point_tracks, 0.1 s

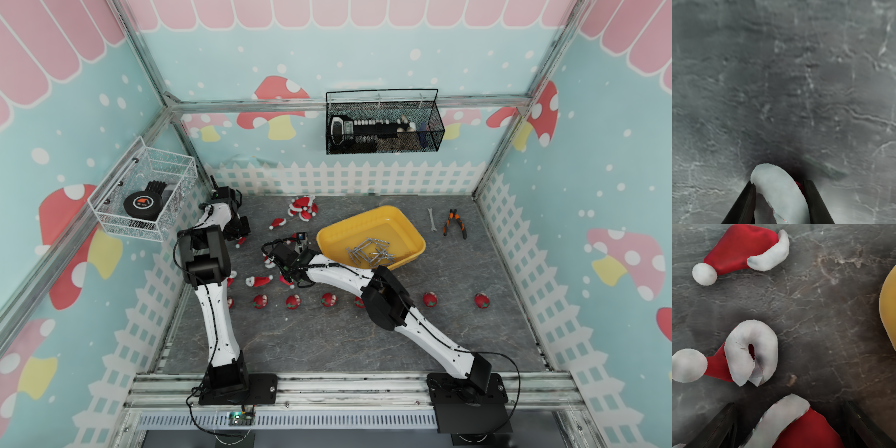R -115 147 997, -3 4 100, 100 -3 3, 70. L -372 48 1073, -9 41 91, 93 -28 22, 29. Camera 884, 0 -63 -78
0: (300.5, 269.0, 0.877)
1: (291.1, 265.4, 0.996)
2: (316.4, 264.6, 0.998)
10: (231.9, 223.6, 0.964)
11: (246.0, 234.5, 1.079)
12: (233.2, 238.2, 1.068)

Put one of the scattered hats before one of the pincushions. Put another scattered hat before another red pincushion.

0: (301.8, 268.7, 0.884)
1: (294.1, 264.6, 1.003)
2: (316.8, 264.3, 1.004)
10: (232.4, 221.3, 0.956)
11: (245.4, 233.0, 1.069)
12: (234.7, 236.0, 1.060)
